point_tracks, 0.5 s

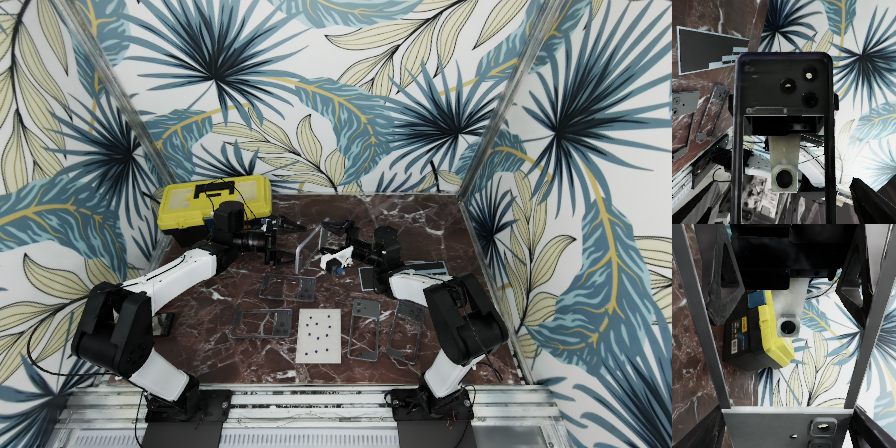R -34 37 818, -91 -32 28, 13 -84 -53, 82. L -93 54 774, 98 7 17, 15 -84 -52, 93. Camera 878, 0 -62 -78
0: (364.1, 252.4, 0.784)
1: (321.7, 252.0, 0.845)
2: (325.7, 221.9, 0.791)
10: (253.2, 241.8, 0.753)
11: (302.4, 226.5, 0.744)
12: (298.7, 261.1, 0.803)

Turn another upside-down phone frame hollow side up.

0: (364.1, 252.1, 0.784)
1: (321.8, 250.7, 0.843)
2: (325.5, 222.7, 0.792)
10: (257.8, 241.0, 0.760)
11: (306.6, 226.1, 0.750)
12: (302.6, 259.9, 0.811)
